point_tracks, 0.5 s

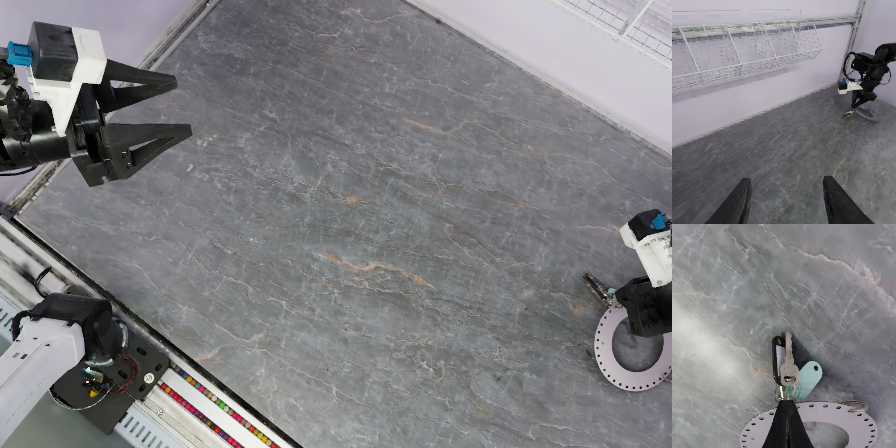R 402 101 699, -14 5 99, 97 -21 15, 2. L -161 -112 482, 92 -25 29, 33 91 -26, 50. Camera 769, 0 -27 -96
0: (698.0, 306.0, 0.580)
1: (617.6, 298.6, 0.697)
2: (631.2, 295.1, 0.700)
10: (30.9, 132.4, 0.447)
11: (177.4, 138.9, 0.473)
12: (159.7, 77.5, 0.491)

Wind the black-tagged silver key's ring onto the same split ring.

0: (699.7, 318.3, 0.584)
1: (626.7, 312.3, 0.702)
2: (639.9, 308.8, 0.704)
10: (30.9, 132.4, 0.447)
11: (177.5, 139.4, 0.473)
12: (159.8, 77.4, 0.491)
